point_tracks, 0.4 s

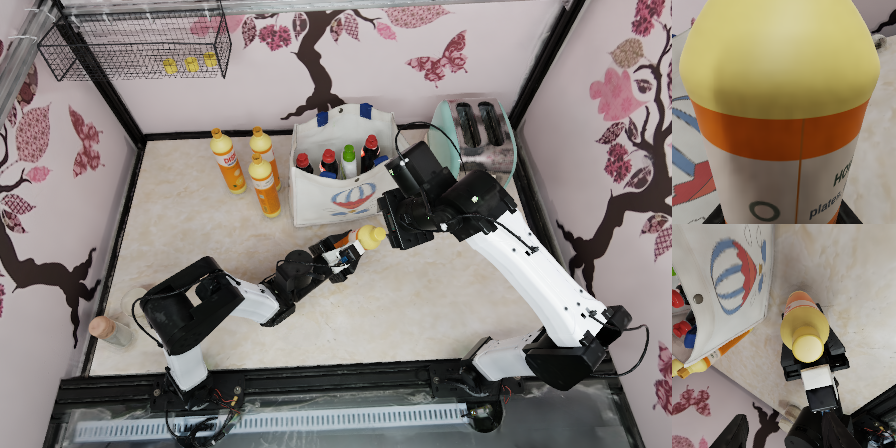R 95 -3 757, -33 11 94, 31 95 -1, 46. L 40 44 941, 72 -52 47, 55 83 7, 46. Camera 962, -2 -50 -87
0: (420.3, 213.5, 0.644)
1: (381.2, 205.6, 0.757)
2: (392.0, 239.0, 0.757)
10: (314.9, 272.6, 0.885)
11: (361.0, 254.8, 0.943)
12: (345.5, 231.3, 0.939)

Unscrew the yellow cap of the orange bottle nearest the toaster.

0: (420.7, 215.9, 0.643)
1: (382.4, 208.8, 0.757)
2: (393.5, 242.6, 0.755)
10: (314.2, 269.1, 0.875)
11: (355.9, 240.3, 0.923)
12: (350.3, 232.7, 0.920)
